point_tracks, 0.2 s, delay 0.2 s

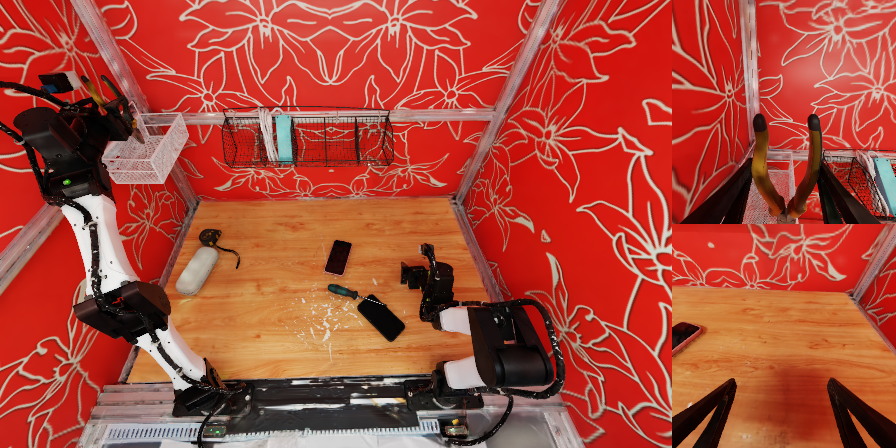R 270 132 920, -5 -43 90, 100 -7 2, 93. L -510 -273 621, -4 -88 48, 100 -2 4, 62. Camera 866, 0 -65 -76
0: (430.0, 286.6, 0.812)
1: (400.2, 265.1, 0.919)
2: (434.0, 262.5, 0.921)
10: (87.7, 141.4, 0.564)
11: (127.4, 102.0, 0.623)
12: (89.9, 102.3, 0.620)

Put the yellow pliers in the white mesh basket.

0: (430.0, 286.5, 0.812)
1: (400.2, 265.1, 0.919)
2: (434.0, 262.5, 0.921)
10: (89.3, 146.2, 0.595)
11: (121.2, 113.0, 0.664)
12: (103.9, 113.5, 0.663)
